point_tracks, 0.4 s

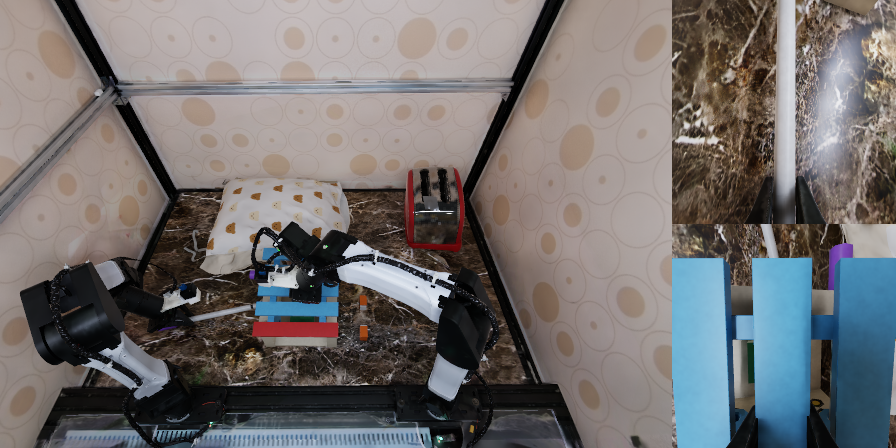R -92 160 763, -34 44 83, 1 -88 48, 32. L -402 259 850, 56 50 66, 24 66 -71, 14. Camera 866, 0 -64 -76
0: (312.2, 274.3, 0.664)
1: (297.7, 300.1, 0.751)
2: (299.2, 279.3, 0.776)
10: (146.2, 304.4, 0.771)
11: (187.9, 324.7, 0.837)
12: (189.1, 313.6, 0.862)

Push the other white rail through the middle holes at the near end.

0: (312.2, 274.3, 0.664)
1: (297.9, 298.0, 0.753)
2: (299.1, 281.3, 0.773)
10: (141.8, 291.0, 0.764)
11: (177.0, 324.2, 0.800)
12: (180.2, 318.7, 0.818)
